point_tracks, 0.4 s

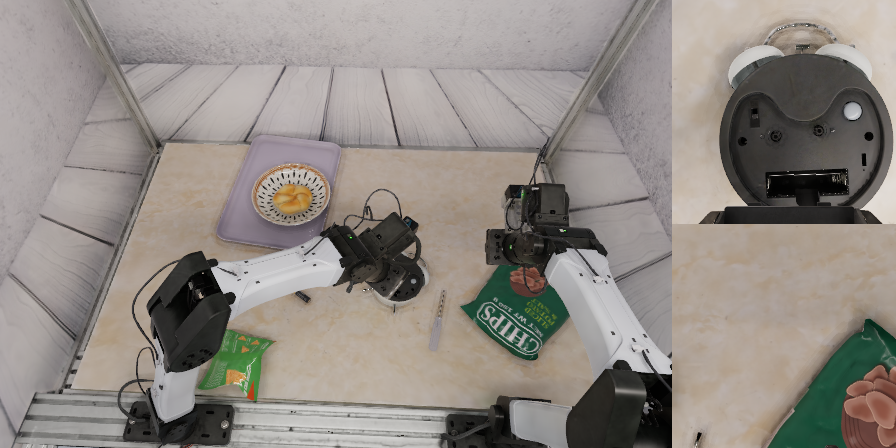R 334 49 814, 4 7 100, 100 4 -4, 45. L 102 100 836, 33 20 92, 72 58 -39, 55. Camera 867, 0 -55 -83
0: (525.9, 247.3, 0.695)
1: (484.1, 247.4, 0.816)
2: (516.4, 248.7, 0.813)
10: (370.1, 265.6, 0.725)
11: (398.7, 283.1, 0.821)
12: (371.2, 260.7, 0.850)

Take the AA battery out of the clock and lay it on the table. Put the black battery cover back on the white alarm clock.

0: (529.1, 243.4, 0.682)
1: (486.0, 239.6, 0.803)
2: (518.8, 240.5, 0.801)
10: (371.3, 273.6, 0.746)
11: (396.0, 288.4, 0.845)
12: (372.6, 269.4, 0.869)
